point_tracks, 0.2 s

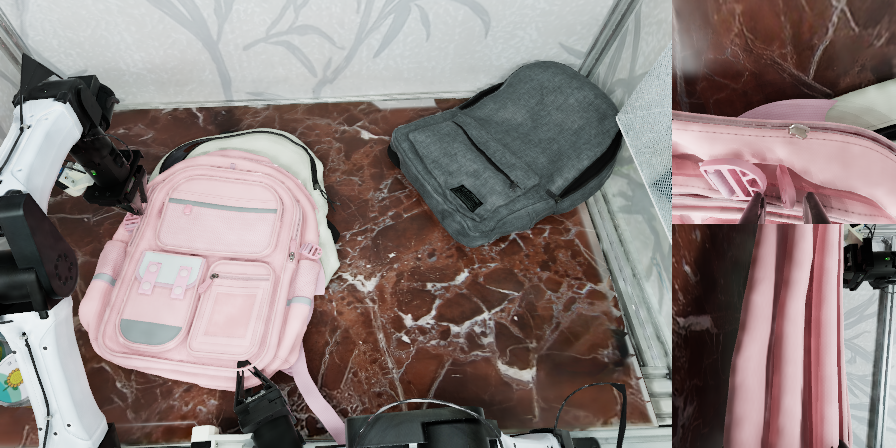R -133 226 706, -46 -70 54, -9 -57 -81, 41. L -354 -35 828, 12 54 84, 12 -84 52, 20. Camera 789, -2 -48 -87
0: (279.9, 447.8, 0.641)
1: (253.6, 378.1, 0.731)
2: (243.9, 365.6, 0.681)
10: (101.9, 160.9, 0.727)
11: (142.1, 195.3, 0.838)
12: (134.3, 213.8, 0.817)

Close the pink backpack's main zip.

0: (280.0, 447.6, 0.641)
1: (250.5, 374.0, 0.715)
2: (247.2, 369.8, 0.698)
10: (100.4, 161.2, 0.728)
11: (139.3, 195.2, 0.839)
12: (133.1, 211.5, 0.821)
